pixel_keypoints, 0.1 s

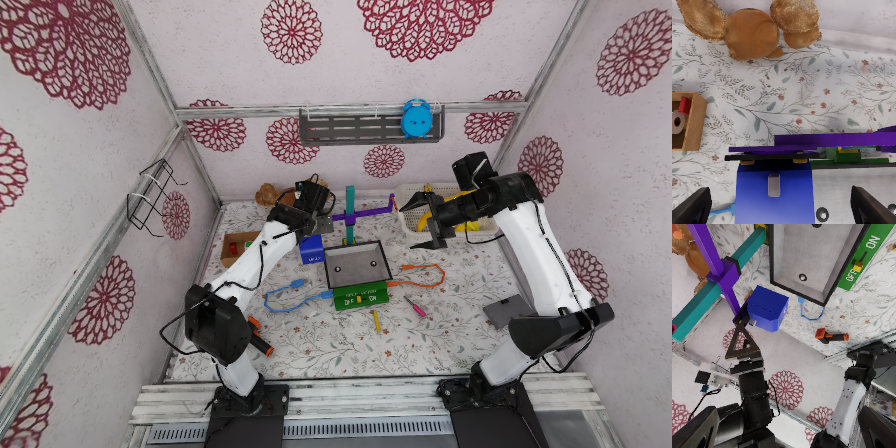R 184 9 683, -69 32 65, 22 95 -22, 90. L -81 -2 832, -4 -1 100, 99 -15 4, 92. Camera 881, -2 -64 -77

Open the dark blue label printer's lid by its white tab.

R621480500568472501580540499 L469505500488503501455509499
